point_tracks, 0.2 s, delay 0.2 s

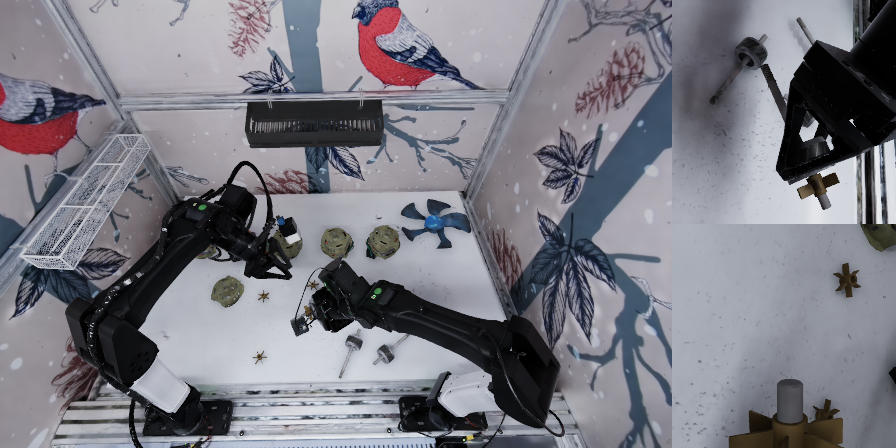R -47 213 775, -55 29 78, -38 -92 7, 44. L -115 107 719, 72 53 45, 11 56 -82, 32. Camera 880, -1 -64 -77
0: (345.0, 305.0, 0.681)
1: (322.2, 320.8, 0.773)
2: (312.6, 296.9, 0.777)
10: (242.5, 244.3, 0.665)
11: (286.2, 278.0, 0.698)
12: (286.7, 262.7, 0.741)

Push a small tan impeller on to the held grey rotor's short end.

0: (333.9, 311.0, 0.679)
1: (324.4, 312.0, 0.791)
2: (319.4, 306.0, 0.791)
10: (246.4, 243.9, 0.666)
11: (288.3, 280.5, 0.691)
12: (289.8, 266.0, 0.736)
